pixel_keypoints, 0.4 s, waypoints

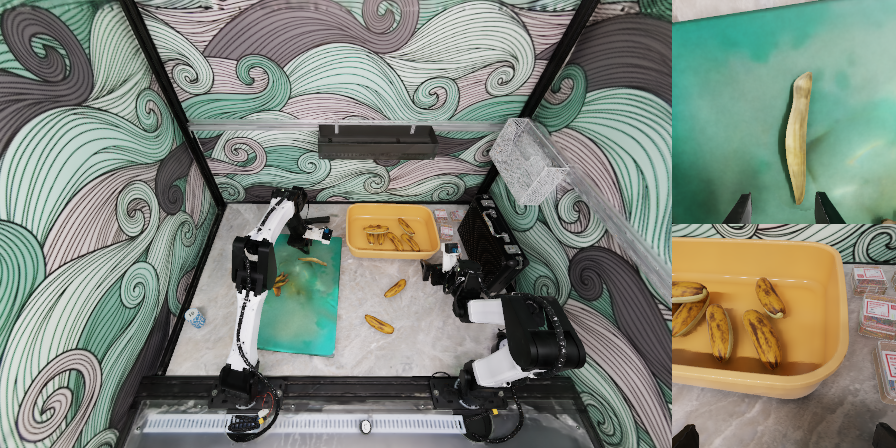R 346 128 949, -14 -44 89, 99 -8 12, 93. L -103 86 994, 25 67 70, -21 74 -64, 33. Camera 892, 0 -65 -76

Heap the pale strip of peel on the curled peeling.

R617587500 L466521537474563531479542537
